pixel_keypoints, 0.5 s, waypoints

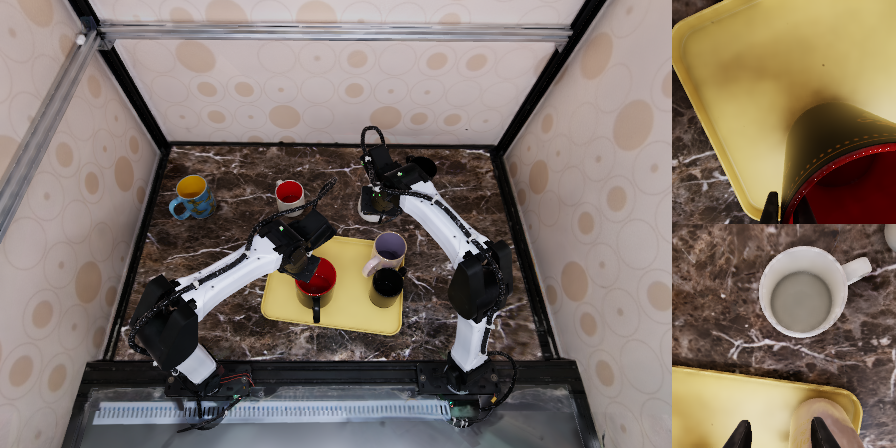R 104 -45 977, -9 15 98, 99 6 9, 36. L -93 111 933, 1 30 95, 89 43 -14, 8. Camera 997, 2 -48 -87

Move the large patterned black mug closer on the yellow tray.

R549423541524449527545448536 L473547468483564472477558473
